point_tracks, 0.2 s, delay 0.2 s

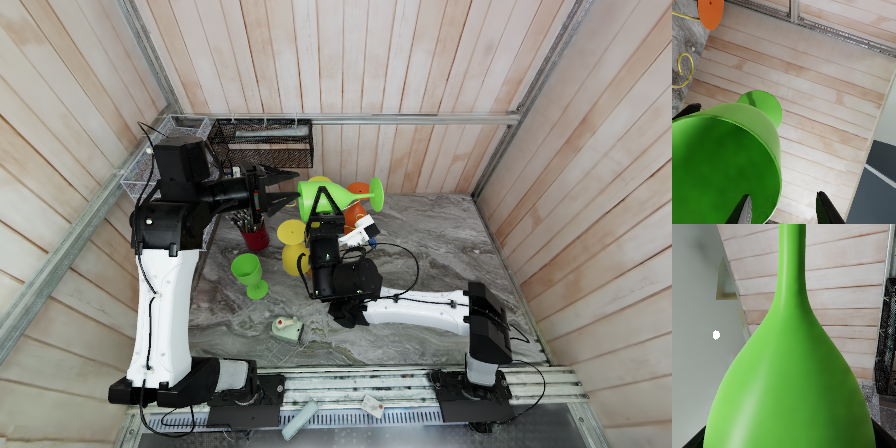R -33 -48 567, -10 -95 30, -19 31 93, 77. L -83 -74 523, 88 -21 42, 4 -86 -51, 36. Camera 882, 0 -63 -78
0: (325.4, 257.7, 0.531)
1: (323.3, 190.6, 0.522)
2: (317.2, 209.1, 0.612)
10: (226.8, 195.7, 0.472)
11: (292.2, 171.2, 0.509)
12: (293.3, 198.5, 0.538)

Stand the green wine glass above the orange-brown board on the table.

0: (325.4, 257.7, 0.531)
1: (323.0, 191.7, 0.526)
2: (317.4, 208.3, 0.608)
10: (236.5, 193.6, 0.487)
11: (299.0, 169.6, 0.525)
12: (299.7, 196.5, 0.554)
